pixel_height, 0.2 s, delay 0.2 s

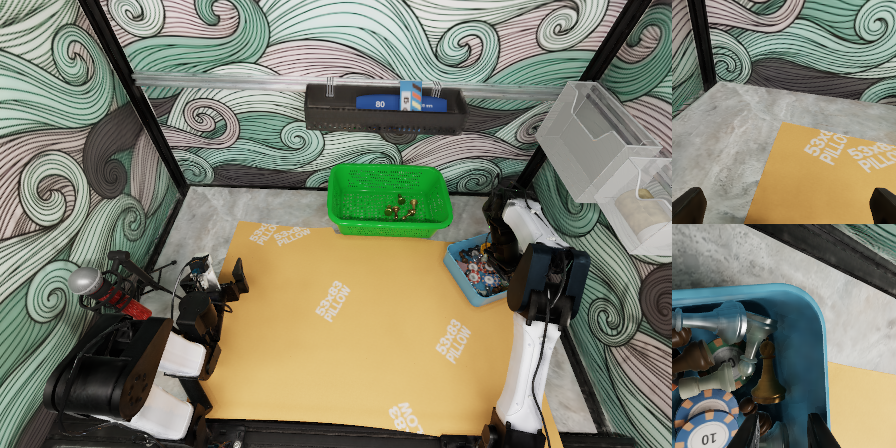R 467 754 426, 35 87 -33, 21 -42 -88, 29. L -283 694 427, -10 12 99, 99 -8 11, 94. Camera 814, 1 78 63, 100 -1 0

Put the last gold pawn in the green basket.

R505285034501499504501 L220266120500500500500
